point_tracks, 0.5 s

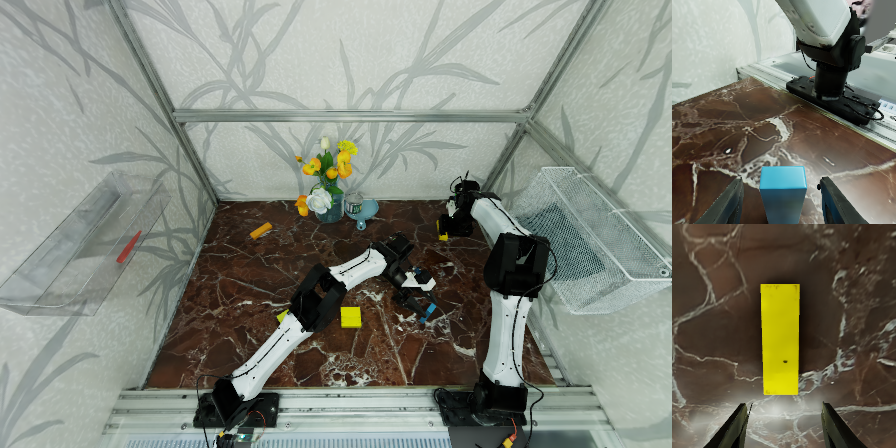R 419 36 947, 4 42 91, 99 11 -9, 55. L 265 239 733, 69 67 -26, -70 54 -47, 55. Camera 796, 0 -64 -77
0: (460.8, 219.6, 0.839)
1: (437.3, 232.5, 0.951)
2: (458.1, 234.7, 0.944)
10: (396.3, 276.3, 0.765)
11: (420.4, 315.6, 0.716)
12: (434.2, 297.7, 0.751)

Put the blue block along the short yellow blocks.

0: (460.8, 219.5, 0.838)
1: (437.4, 232.3, 0.951)
2: (458.0, 234.5, 0.944)
10: (396.5, 275.8, 0.763)
11: (424.2, 310.6, 0.723)
12: (431.4, 301.3, 0.741)
